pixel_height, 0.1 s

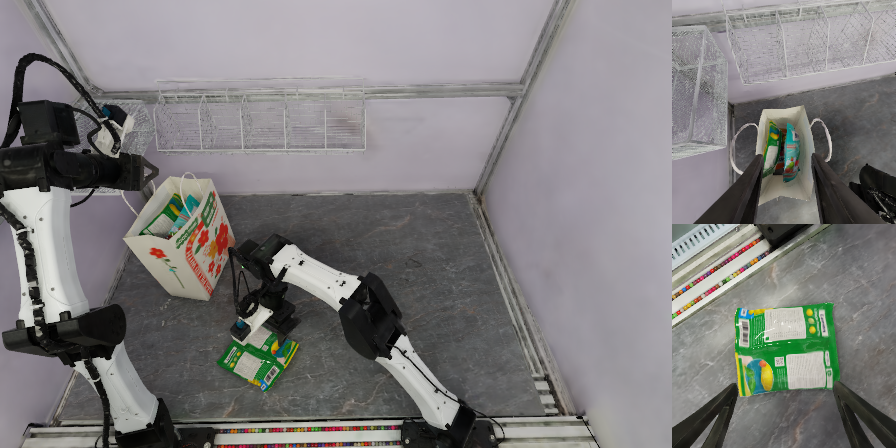R -172 802 332, -24 89 -40, -85 1 52, 96. L -405 477 542, 16 66 74, 98 -1 -21, 49. Camera 881, 0 77 64, 100 0 0

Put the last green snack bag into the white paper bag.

R264333073500497500501 L141170404500500500499
